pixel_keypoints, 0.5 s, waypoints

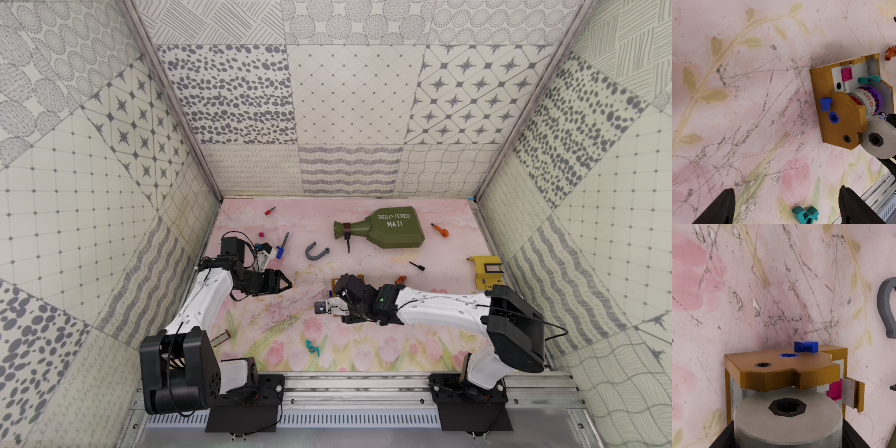R 24 237 831, -36 18 92, -5 -98 17, 53. L -167 188 822, 60 30 75, 80 -22 -55, 62. Camera 882, 0 -63 -77

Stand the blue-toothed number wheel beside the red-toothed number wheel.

R523619517506623519506607511 L412584500454590503437594497
